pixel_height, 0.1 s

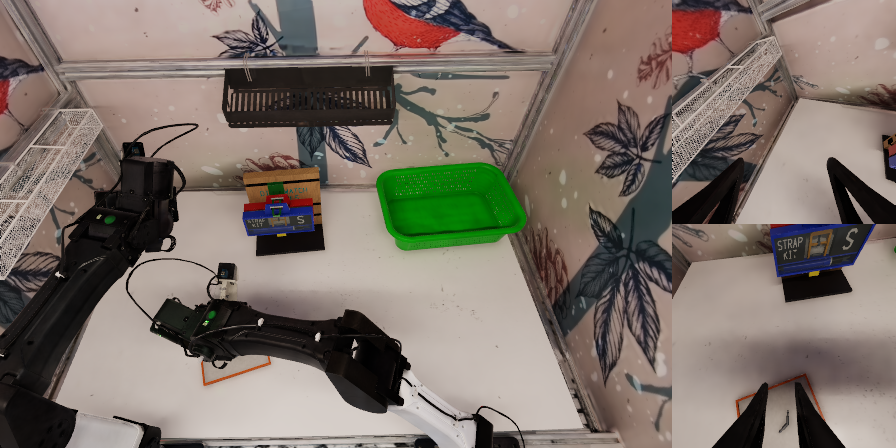R -230 756 390, -5 69 73, 100 9 -1, 24. L -398 541 507, -58 44 69, 81 35 46, 83. Camera 876, -1 77 63, 100 1 0

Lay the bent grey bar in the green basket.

R236329085487502493499 L133200335500500500502
